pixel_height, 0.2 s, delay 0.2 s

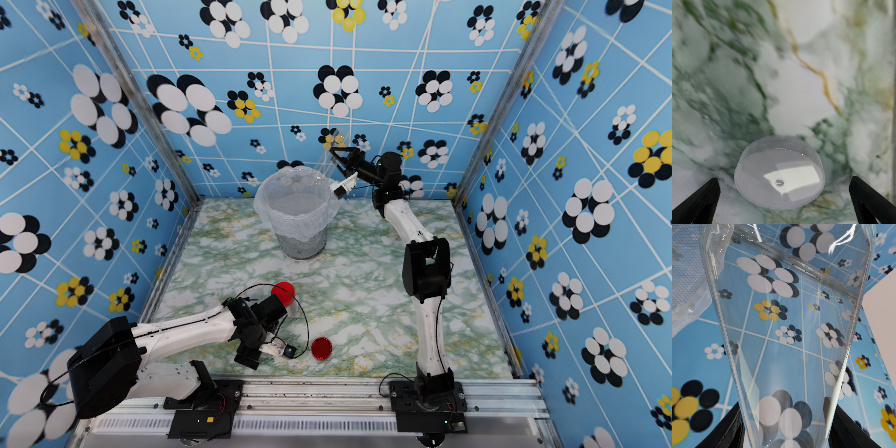R -4 523 699, -87 -19 46, -4 -90 -44, 55. L -221 869 236, -1 100 2, -33 2 -94, 92. Camera 887, 0 78 63, 100 0 0

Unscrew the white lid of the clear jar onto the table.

R364184319415485533481 L259343086507508494501
